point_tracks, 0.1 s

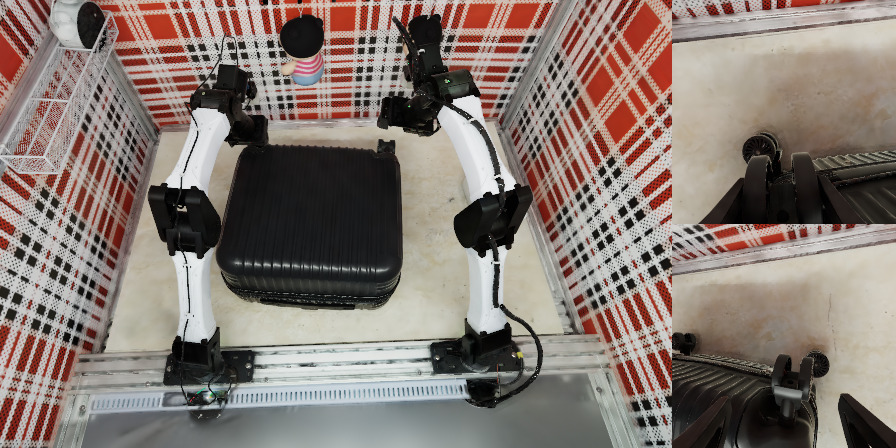R 144 -237 916, -27 3 96, 96 9 27, 79. L -206 -223 993, 15 6 99, 99 6 -15, 45. Camera 930, -1 -50 -86
0: (420.2, 109.1, 0.801)
1: (376.8, 122.0, 0.903)
2: (414.5, 128.4, 0.930)
10: (238.2, 123.8, 0.875)
11: (268.7, 138.9, 0.988)
12: (244.8, 138.1, 0.998)

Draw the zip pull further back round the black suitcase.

0: (420.3, 109.1, 0.801)
1: (376.6, 121.9, 0.903)
2: (414.7, 128.4, 0.930)
10: (250.7, 127.6, 0.879)
11: (274.9, 143.7, 0.993)
12: (267.7, 142.5, 0.998)
